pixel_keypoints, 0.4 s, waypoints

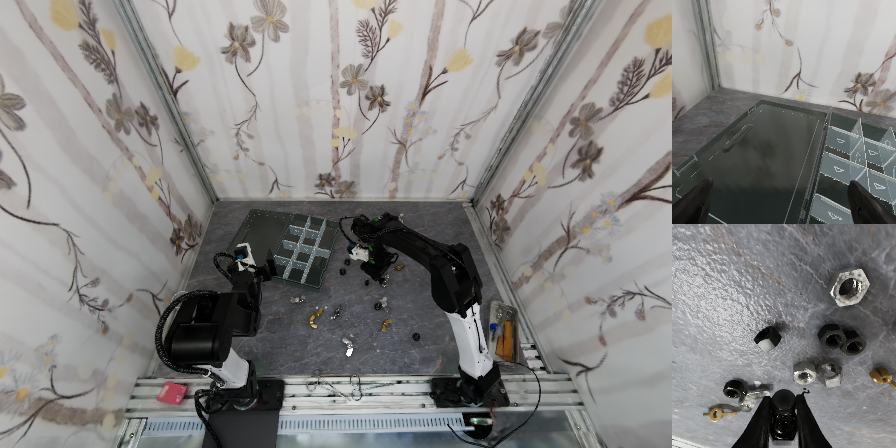R 138 175 946, 8 69 72, 64 -59 50, 16. L -264 103 912, -12 -66 75, 99 -17 0, 93. Camera 907, 2 -63 -77

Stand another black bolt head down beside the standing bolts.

R550527490536551514539545505 L416592500
